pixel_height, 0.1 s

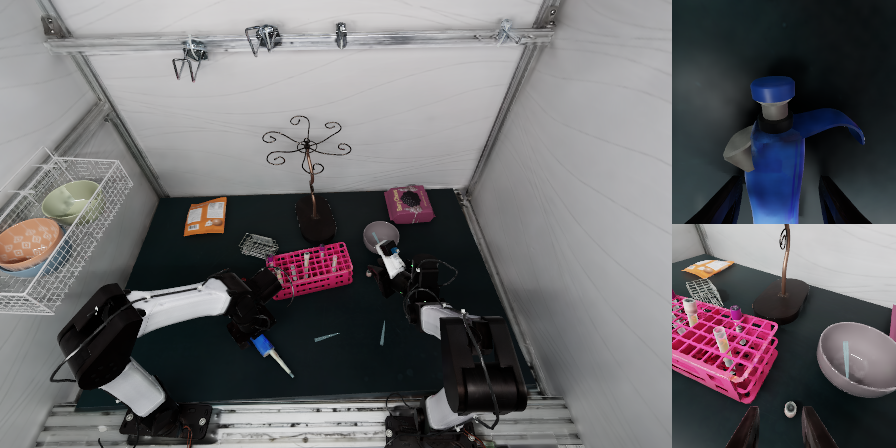R 104 766 490, -56 38 74, 80 0 60, 33. L -224 858 330, 1 100 0, 74 -1 67, 60. Camera 876, -1 77 64, 100 1 0

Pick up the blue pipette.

R377266109500500500501 L257336013500500501501
